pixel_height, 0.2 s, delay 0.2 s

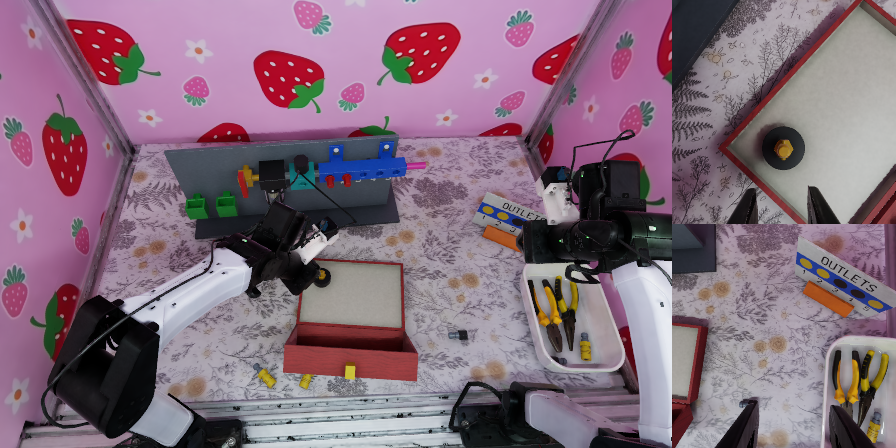R 350 611 364, -2 86 50, 100 0 5, 47. L -48 773 390, 38 87 32, 62 2 -78, 30. Camera 874, 1 84 55, 100 -1 0

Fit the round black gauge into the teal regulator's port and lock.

R535241263500500500501 L315271080500500500500
